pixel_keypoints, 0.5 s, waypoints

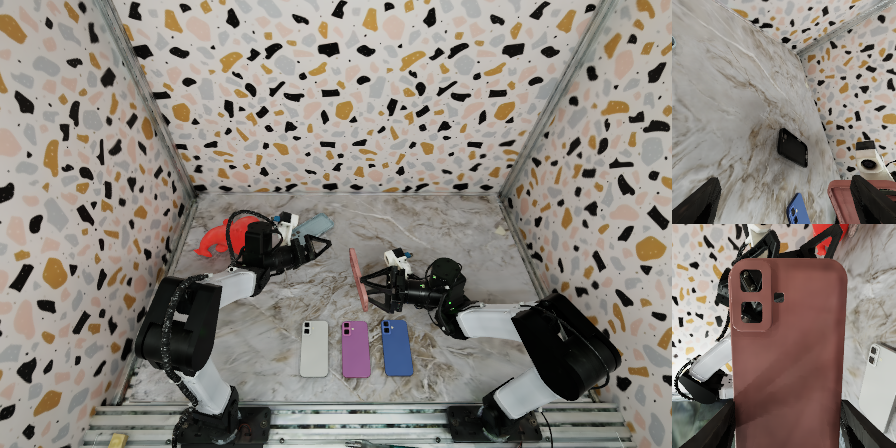R 72 153 800, -99 -6 14, 7 63 77, 74. L -47 66 906, 82 -17 55, 49 -31 -82, 93. Camera 893, 1 -64 -77

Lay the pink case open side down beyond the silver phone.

R567595494513584540525608525 L441527559491527570465530563
